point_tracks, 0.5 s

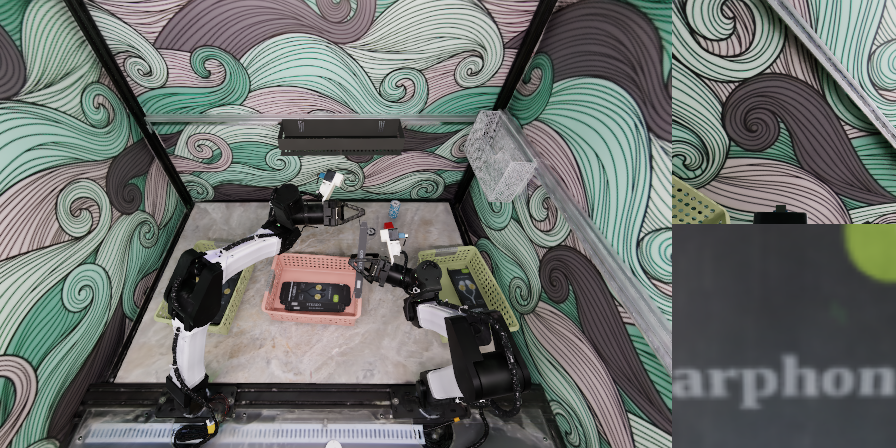R 48 94 750, -94 -32 10, 12 -3 99, 70. L 63 -30 744, 99 -3 -13, -13 1 -99, 58. Camera 883, -1 -65 -76
0: (398.2, 275.5, 0.738)
1: (353.1, 262.9, 0.706)
2: (355.0, 257.4, 0.795)
10: (314.8, 214.1, 0.759)
11: (359.4, 212.1, 0.705)
12: (360.7, 213.1, 0.783)

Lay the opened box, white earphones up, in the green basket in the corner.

0: (398.2, 275.6, 0.739)
1: (353.1, 263.5, 0.708)
2: (354.7, 258.4, 0.794)
10: (314.7, 213.7, 0.757)
11: (359.2, 212.4, 0.705)
12: (360.8, 213.2, 0.775)
